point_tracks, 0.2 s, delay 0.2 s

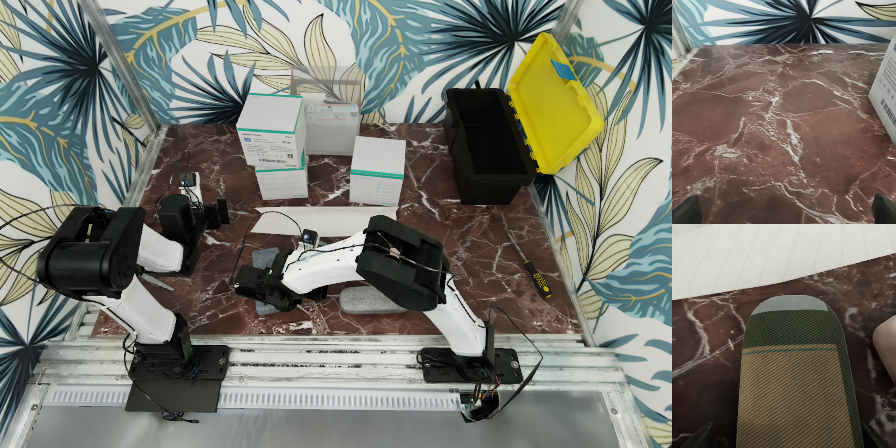R -63 113 898, 18 -14 97, 96 22 -15, 77. L -331 -62 951, -4 -58 82, 100 -2 3, 95. Camera 832, -1 -56 -83
0: (295.1, 286.5, 0.781)
1: (290.3, 266.6, 0.905)
2: (329.2, 276.3, 0.890)
10: (192.2, 227.0, 0.852)
11: (228.2, 199.0, 0.952)
12: (182.2, 199.8, 0.949)

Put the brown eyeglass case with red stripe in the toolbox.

0: (297.8, 286.5, 0.789)
1: (297.0, 268.7, 0.912)
2: (328.1, 276.0, 0.899)
